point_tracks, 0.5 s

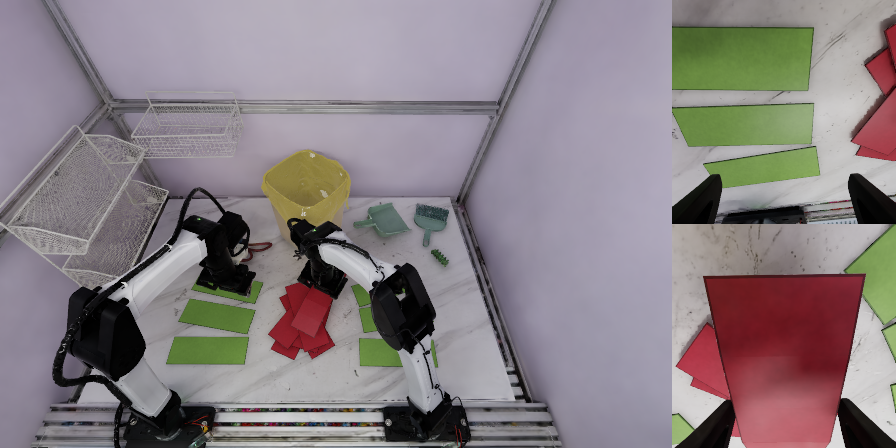R -37 186 905, -2 63 78, 90 35 -27, 73. L -278 175 851, -3 65 76, 97 19 -12, 85. Camera 905, 1 -63 -78
0: (322.2, 267.5, 0.811)
1: (308.6, 283.0, 0.917)
2: (337.6, 296.5, 0.892)
10: (220.6, 265.0, 0.760)
11: (250.3, 293.9, 0.845)
12: (213.5, 285.5, 0.858)

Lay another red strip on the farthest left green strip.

0: (354.7, 259.9, 0.820)
1: (341.5, 273.4, 0.932)
2: (363.9, 293.0, 0.893)
10: (253.5, 270.5, 0.772)
11: (280.3, 297.4, 0.859)
12: (243.0, 290.5, 0.870)
